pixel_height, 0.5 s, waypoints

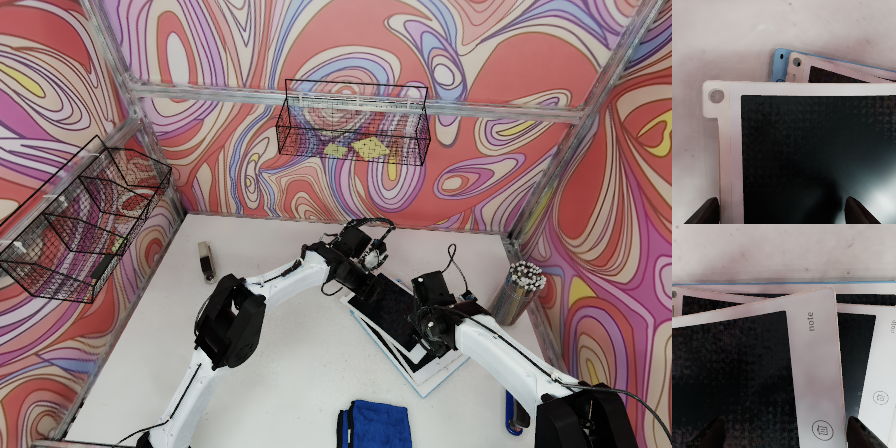R 235 758 393, 11 90 42, 60 28 -75, 69. L 106 781 524, 52 83 22, 65 -22 -73, 67. Camera 856, 1 71 70, 100 -2 0

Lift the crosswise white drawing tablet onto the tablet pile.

R430331080511512516499 L398306059497526487499
